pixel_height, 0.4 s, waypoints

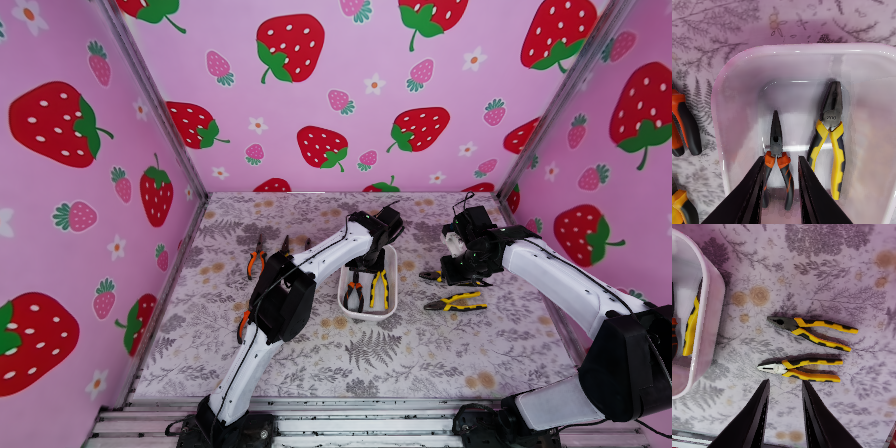R 300 676 379, -5 96 26, 99 0 17, 37. L 70 729 436, -4 98 21, 99 7 -13, 33. Camera 797, 0 77 64, 100 1 0

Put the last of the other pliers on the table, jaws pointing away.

R451276121500500500501 L359269068499498504499
